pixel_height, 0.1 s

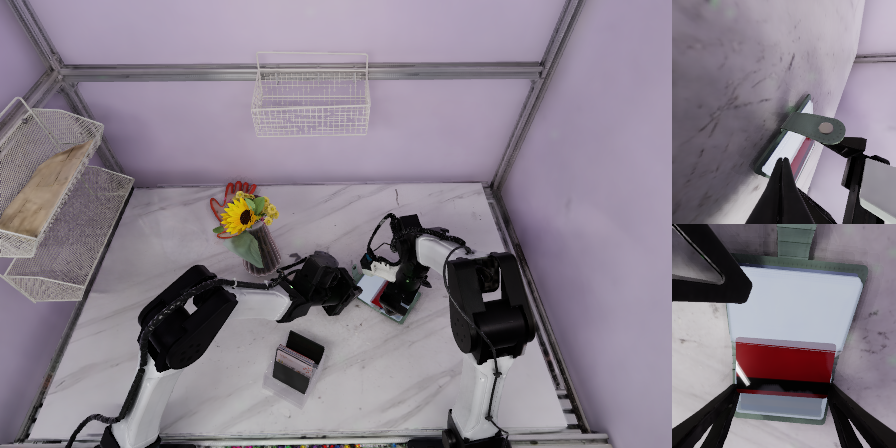R 148 860 466, -15 99 5, 50 3 87, 85. L 51 859 483, 67 62 40, 51 -78 36, 0. Camera 882, 0 78 63, 100 0 0

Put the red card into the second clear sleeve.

R393294023505500502496 L358291021498501501501
